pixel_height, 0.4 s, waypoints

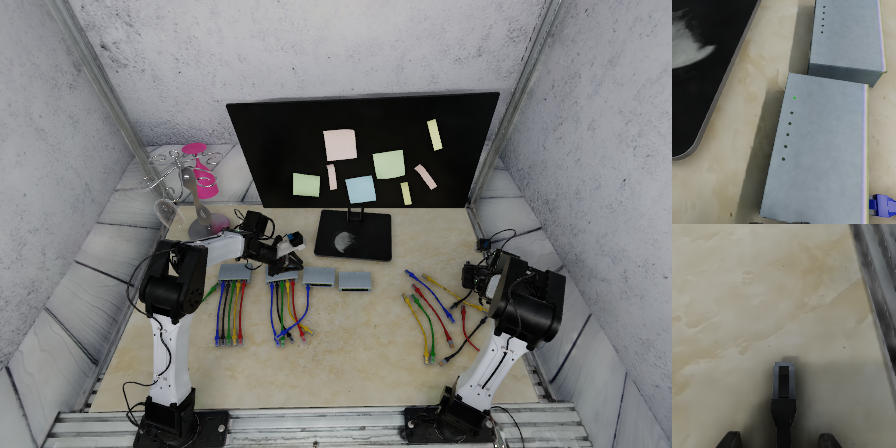R 424 860 569, 6 68 73, 100 1 -9, 34. L -120 822 571, 78 62 9, 13 -2 -99, 12. Camera 877, 0 74 67, 100 1 0

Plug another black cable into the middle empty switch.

R471272011500500500501 L299265055500500500499
